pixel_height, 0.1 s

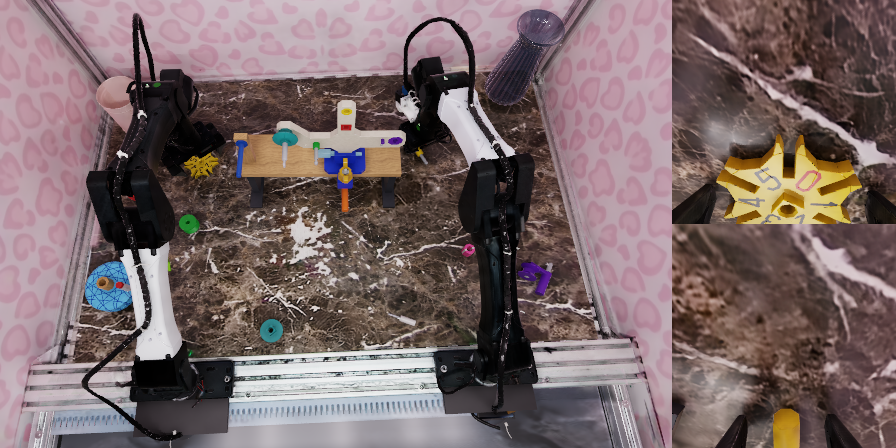R 198 863 525, -5 99 11, 90 0 45, 49. L -328 863 480, -1 100 2, 78 0 63, 92. Camera 879, 0 94 34, 100 0 0

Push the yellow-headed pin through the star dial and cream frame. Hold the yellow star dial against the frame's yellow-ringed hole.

R416145016501500500499 L201162013499500500501
